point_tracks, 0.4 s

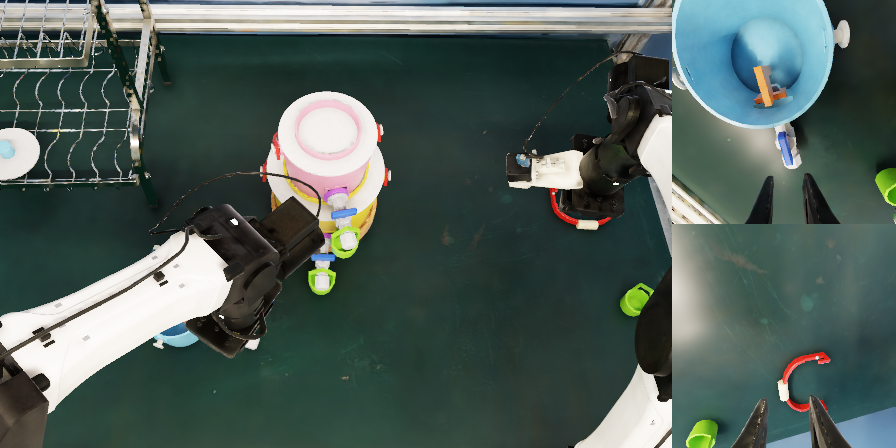R 322 -39 884, -10 28 96, 11 -95 29, 31. L -128 125 799, -16 39 91, 52 -75 41, 21. Camera 866, 5 -43 -90
0: (612.2, 164.4, 0.769)
1: (567.7, 213.5, 0.877)
2: (567.9, 179.2, 0.891)
10: (235.6, 296.1, 0.690)
11: (243.7, 310.4, 0.808)
12: (224.4, 336.9, 0.791)

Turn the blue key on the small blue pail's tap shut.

0: (634.3, 162.8, 0.794)
1: (595.6, 220.5, 0.893)
2: (591.4, 187.5, 0.914)
10: (235.6, 296.1, 0.690)
11: (244.0, 310.0, 0.808)
12: (224.2, 337.3, 0.790)
